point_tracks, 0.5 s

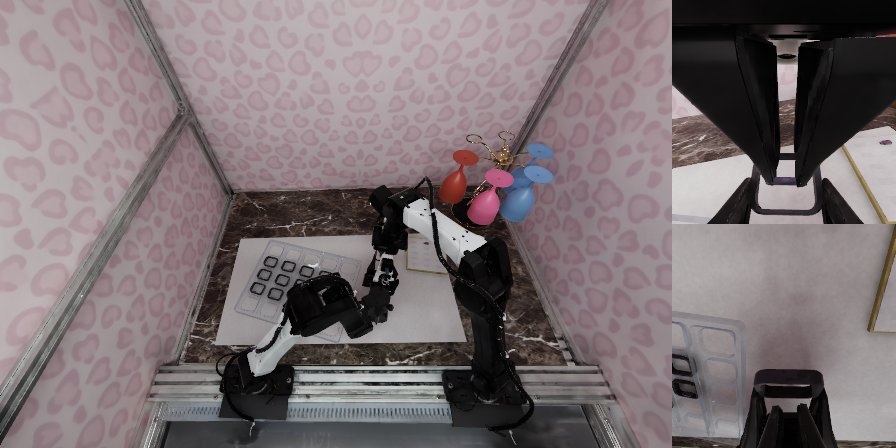R 151 92 883, -7 60 80, 98 17 -4, 12. L 148 114 900, 17 -78 60, 98 17 -6, 47. Camera 887, -5 -61 -79
0: (392.9, 231.1, 0.787)
1: (378.9, 252.2, 0.884)
2: (389.0, 254.1, 0.882)
10: (379.1, 294.2, 0.828)
11: (392.5, 261.5, 0.898)
12: (371.7, 257.7, 0.902)

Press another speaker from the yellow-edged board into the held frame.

0: (391.7, 232.0, 0.794)
1: (380.0, 253.5, 0.890)
2: (386.2, 254.6, 0.889)
10: (378.9, 294.4, 0.829)
11: (385.5, 260.5, 0.900)
12: (378.2, 259.1, 0.902)
